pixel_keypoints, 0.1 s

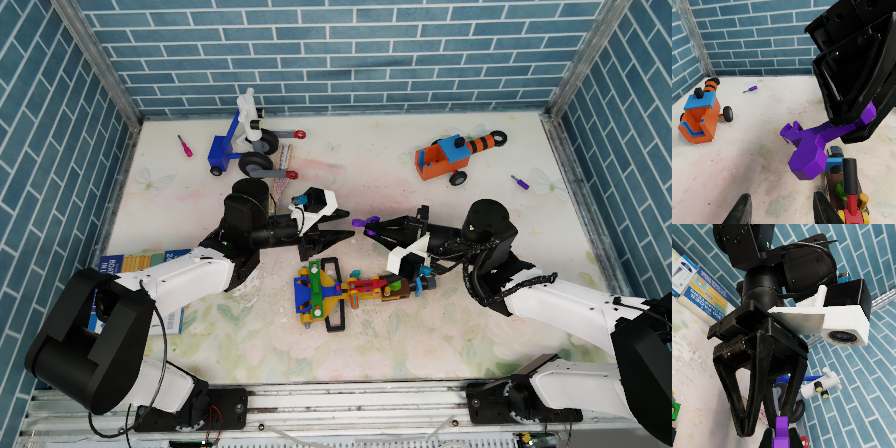R 60 11 705, -97 -17 16, 9 -90 -43, 8. L 18 1 753, 96 -9 27, 21 88 -43, 37. Camera 833, -1 -51 -86

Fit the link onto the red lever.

R606527507535516506536501511 L440504489508524491505474477
